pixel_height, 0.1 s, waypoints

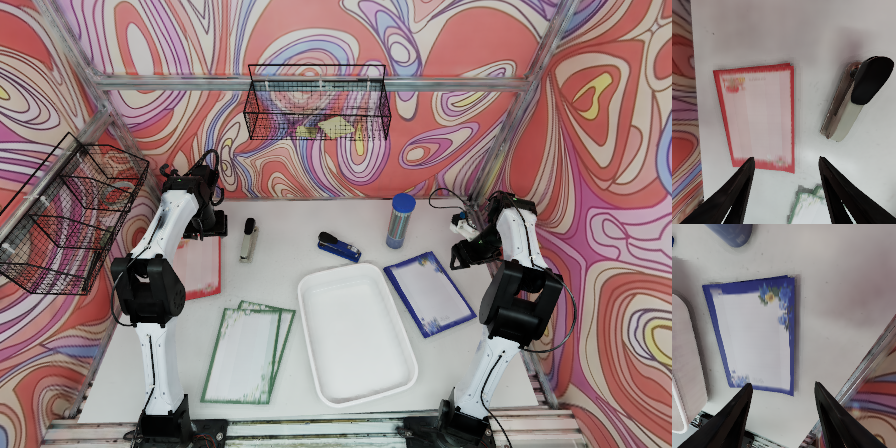R 358 767 490, -20 98 8, 93 17 33, 66. L -366 752 576, -18 96 19, 97 14 20, 66. Camera 883, 0 77 64, 100 0 0

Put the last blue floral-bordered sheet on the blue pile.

R464261128503499498501 L209236132500500500501
